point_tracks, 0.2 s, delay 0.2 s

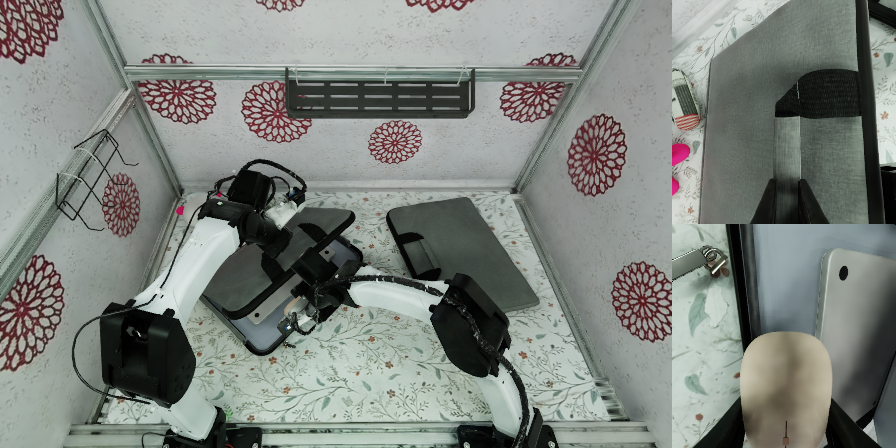R -75 199 897, -40 37 84, -65 -76 2, 56. L -124 35 839, 29 19 94, 74 57 -35, 14. Camera 873, 0 -64 -77
0: (324.0, 293.4, 0.797)
1: (315.8, 314.8, 0.897)
2: (296.1, 291.6, 0.898)
10: (257.8, 229.6, 0.727)
11: (288.1, 243.1, 0.833)
12: (278.1, 234.6, 0.845)

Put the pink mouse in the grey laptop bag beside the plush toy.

0: (320.7, 291.9, 0.790)
1: (309.5, 311.6, 0.889)
2: (292.3, 291.3, 0.888)
10: (257.9, 229.7, 0.727)
11: (286.1, 241.4, 0.836)
12: (280.2, 236.4, 0.843)
